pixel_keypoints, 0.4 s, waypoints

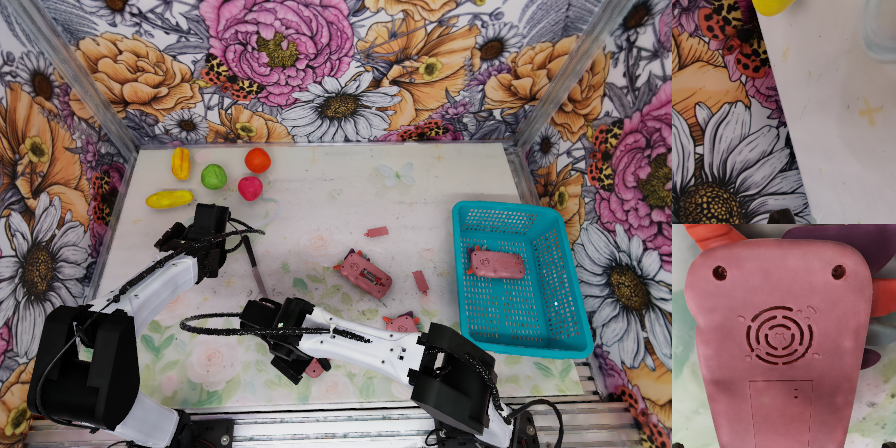R -61 274 762, 2 49 87, 60 -70 38, 85. L -382 42 807, -77 -11 62, 42 64 64, 0. Camera 843, 1 -48 -88

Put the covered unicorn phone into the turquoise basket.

R469677479450720485484654490 L360540500335532500329524500
